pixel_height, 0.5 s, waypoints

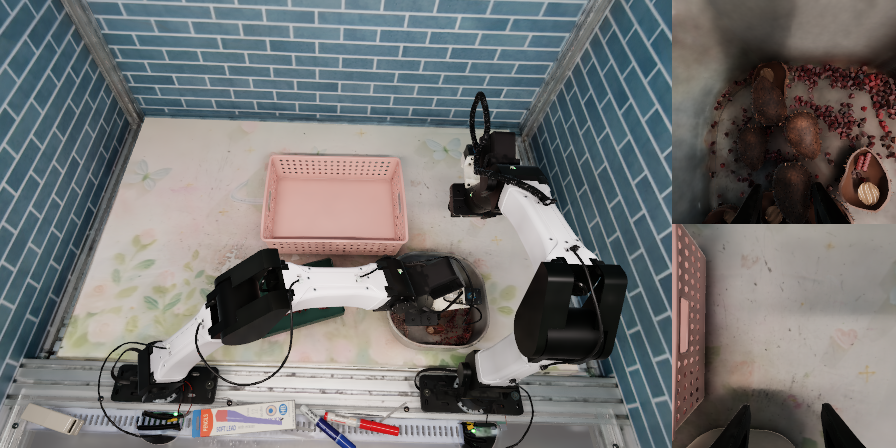R 298 733 505, -2 90 43, 100 1 3, 47. L 226 834 315, 47 86 22, 1 24 -97, 35. Camera 877, 2 85 53, 100 -2 0

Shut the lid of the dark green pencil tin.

R463203146502501499501 L430295093501501500513
